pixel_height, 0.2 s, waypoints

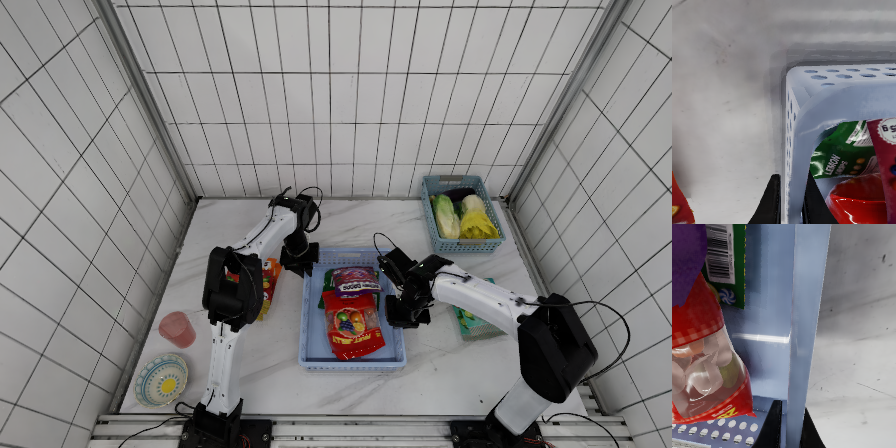R 156 824 364, -13 99 -1, 99 13 -1, 11. L -86 822 516, 14 98 -11, 99 -14 1, 11. Camera 890, 0 76 65, 100 0 0

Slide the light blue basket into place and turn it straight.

R399323076501499500520 L306272078500501501520
